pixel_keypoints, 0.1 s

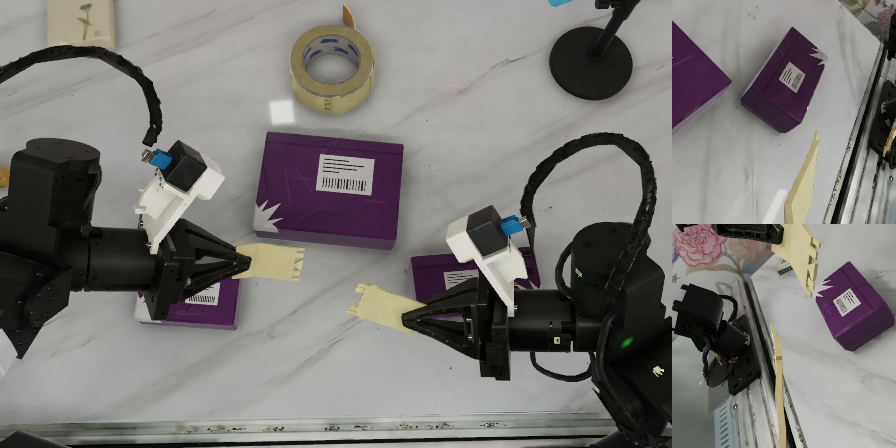R 77 91 680, -96 3 28, 23 -49 84, 2. L -97 37 685, 86 5 50, 40 53 -75, 2. Camera 851, 0 -35 -94

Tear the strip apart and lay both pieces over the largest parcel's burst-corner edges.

R703645498574631506578618501 L276524535399546531395535528
